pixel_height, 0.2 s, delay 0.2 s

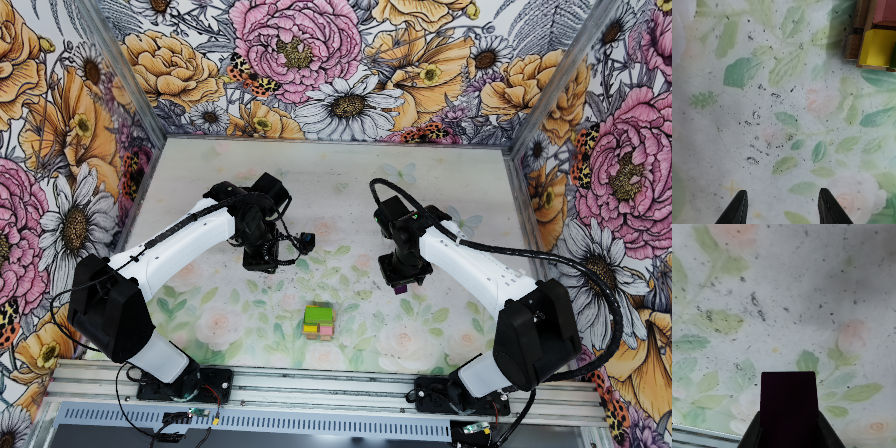R 153 788 330, 0 100 1, 96 0 27, 29. L -140 761 363, 14 99 1, 4 1 -100, 43. Camera 897, 1 85 52, 100 -1 0

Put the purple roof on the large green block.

R356292141499416498489 L253247107498510498501
